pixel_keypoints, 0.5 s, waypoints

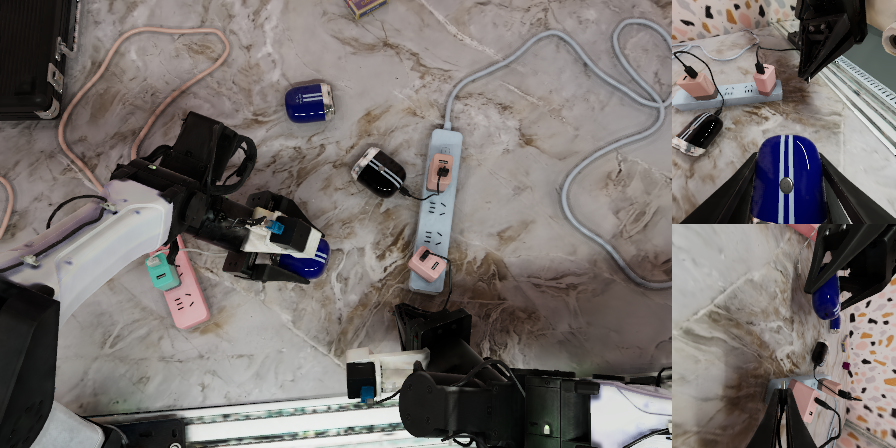R 84 112 730, -42 -43 80, -5 -87 -49, 7. L -38 41 749, 81 37 45, -30 93 -22, 57. Camera 813, 1 -24 -97

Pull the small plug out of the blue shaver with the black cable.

R640711508572658506569638513 L357439533435508551442470539
